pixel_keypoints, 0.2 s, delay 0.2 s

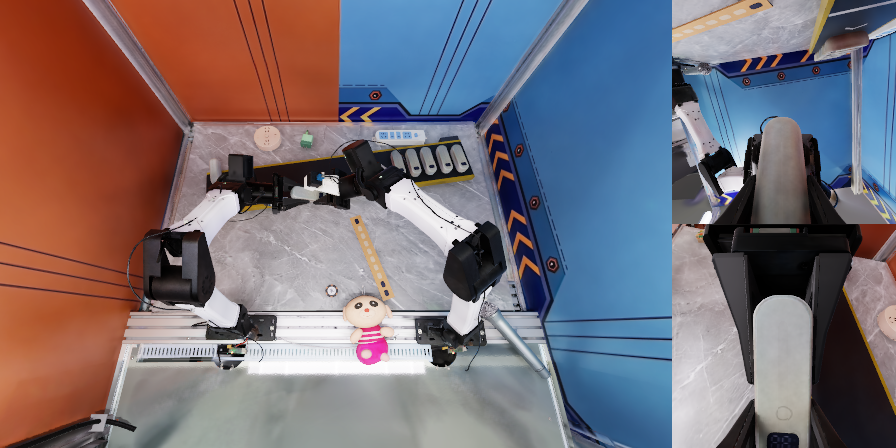R -51 -80 761, -79 14 59, -3 -98 21, 34. L -88 -81 753, 98 2 19, -2 -98 22, 36. Camera 853, 0 -36 -93

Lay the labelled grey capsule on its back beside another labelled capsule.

R526444500491467503491450498 L425455500469439501469475497
